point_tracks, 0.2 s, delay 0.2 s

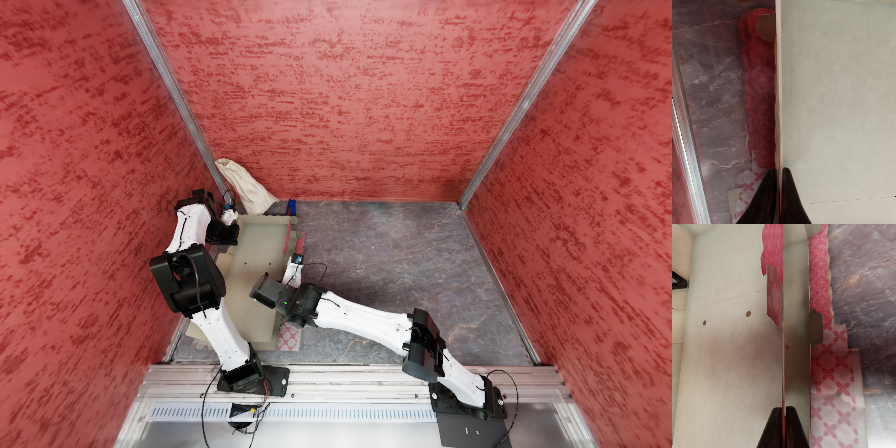R -162 195 689, -34 -1 94, 90 29 33, 2. L -378 70 819, 7 47 88, 100 -3 -6, 2. Camera 800, 1 -63 -77
0: (289.4, 299.2, 0.576)
1: (280.5, 286.0, 0.685)
2: (287.3, 287.4, 0.692)
10: (216.1, 228.2, 0.714)
11: (236.7, 242.8, 0.819)
12: (231.0, 243.0, 0.820)

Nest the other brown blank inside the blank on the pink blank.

0: (289.9, 301.4, 0.587)
1: (282.7, 287.1, 0.698)
2: (288.9, 288.3, 0.704)
10: (218.1, 231.1, 0.725)
11: (238.8, 245.6, 0.828)
12: (233.7, 245.8, 0.830)
